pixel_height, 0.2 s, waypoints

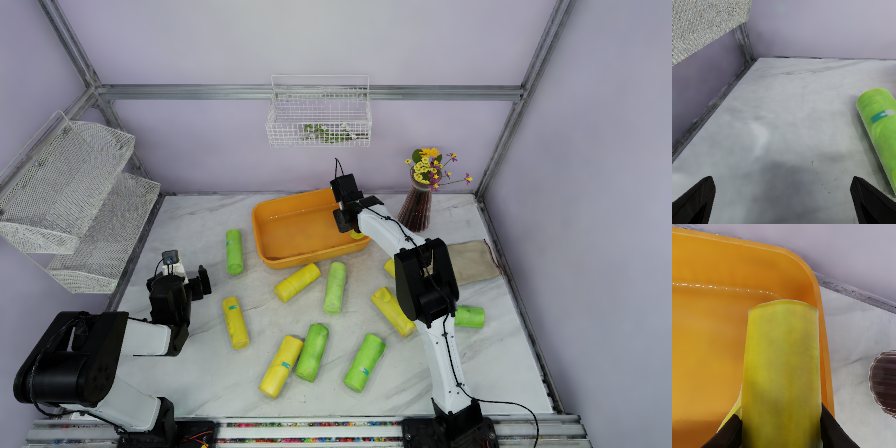R 52 783 669, 5 77 63, 94 -24 22, 40. L -410 796 484, -29 36 88, 96 10 28, 94. Camera 883, 0 77 63, 100 0 0

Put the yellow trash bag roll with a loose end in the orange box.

R350207115507494503475 L182273087
